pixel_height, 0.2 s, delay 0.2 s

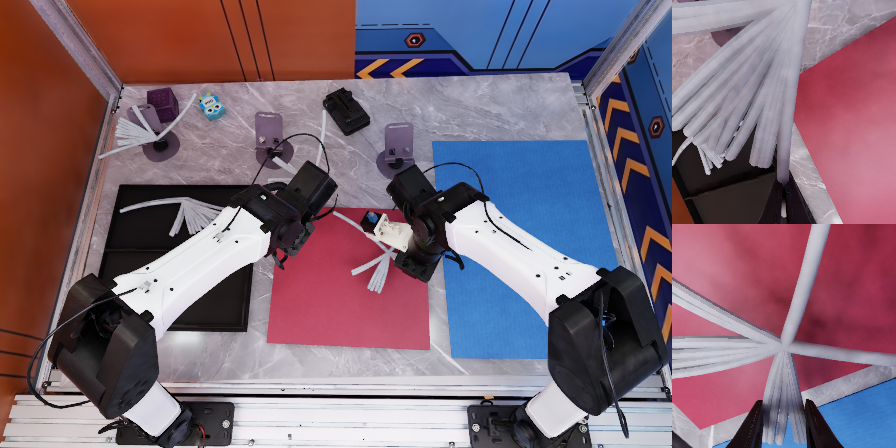R 126 793 261, -8 100 2, 49 2 87, 30. L -127 750 326, -21 88 42, 79 41 -47, 4. Camera 863, -2 92 40, 100 2 0

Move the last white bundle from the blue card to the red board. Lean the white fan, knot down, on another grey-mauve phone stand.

R384270072503503500470 L260196142516519507496
